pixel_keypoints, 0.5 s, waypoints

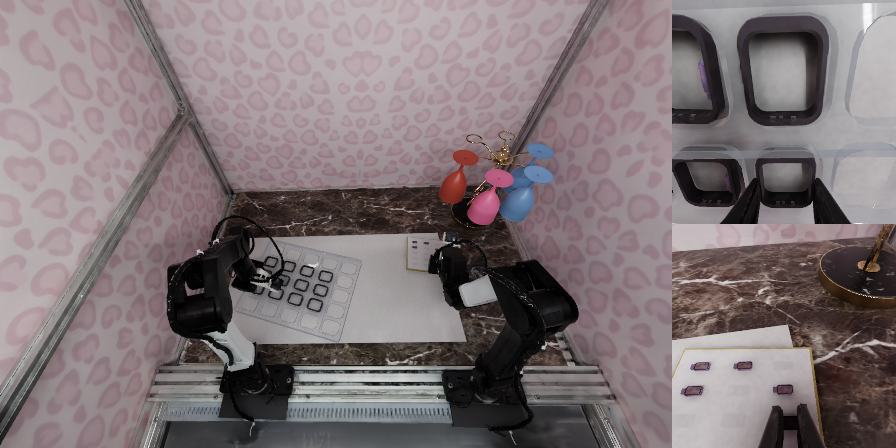R 364 100 966, 17 -39 91, 99 9 -14, 12. L -270 210 943, 6 61 79, -31 76 -57, 37. Camera 887, -5 -61 -79

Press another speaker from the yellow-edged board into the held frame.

R616545441604533456609533458 L417555445427586465429578443
